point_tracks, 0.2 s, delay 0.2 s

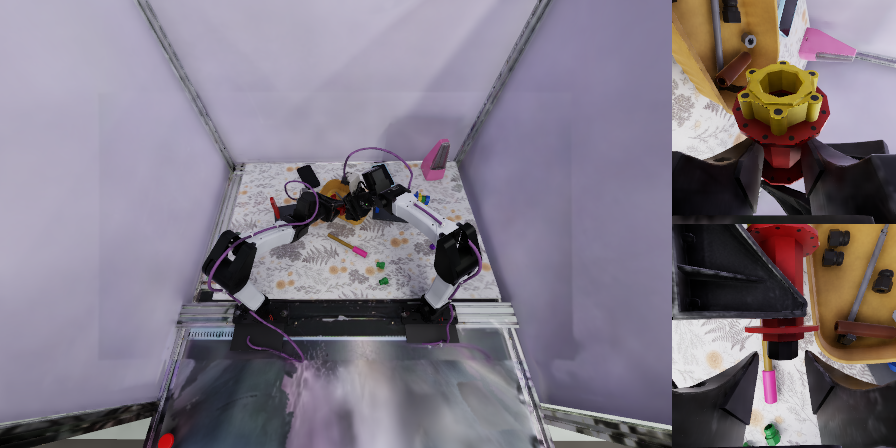R 56 -44 944, -62 9 78, 59 -60 54, 45. L 16 -71 962, 54 -41 73, 24 -76 -60, 34. Camera 958, -2 -51 -86
0: (374.0, 208.3, 0.850)
1: (345.8, 217.6, 0.926)
2: (355.3, 207.8, 0.961)
10: (322.3, 218.0, 0.874)
11: (341.9, 200.1, 0.945)
12: (338.4, 211.3, 0.978)

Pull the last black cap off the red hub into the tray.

0: (373.0, 207.7, 0.854)
1: (345.0, 216.8, 0.929)
2: (354.5, 207.0, 0.964)
10: (322.3, 217.9, 0.874)
11: (340.8, 203.7, 0.956)
12: (339.5, 207.8, 0.968)
